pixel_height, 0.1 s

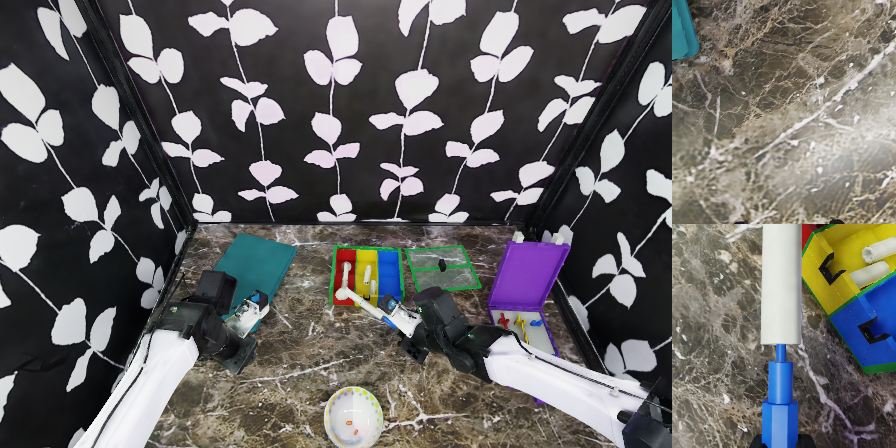R 139 727 366, -38 76 53, 61 -23 76, 14. L -201 683 291, 13 97 21, 86 -1 -50, 36. Camera 836, -1 72 70, 100 1 0

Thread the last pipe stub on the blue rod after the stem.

R401315122496540508486 L243354154500500500501
